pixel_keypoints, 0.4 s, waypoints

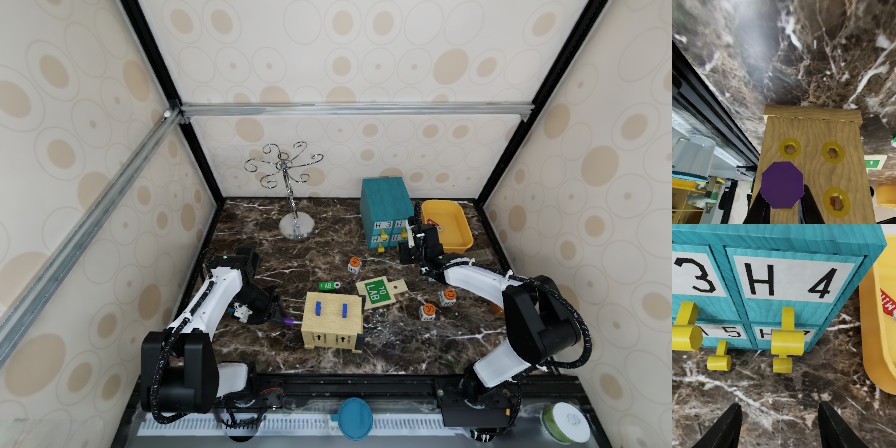R 244 78 944, -8 -14 99, 99 -12 6, 51. L -151 264 775, 51 65 56, 9 -69 72, 17. Camera 883, 1 -65 -76

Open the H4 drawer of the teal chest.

R586540494563524493580522493 L417609500447636492446646508
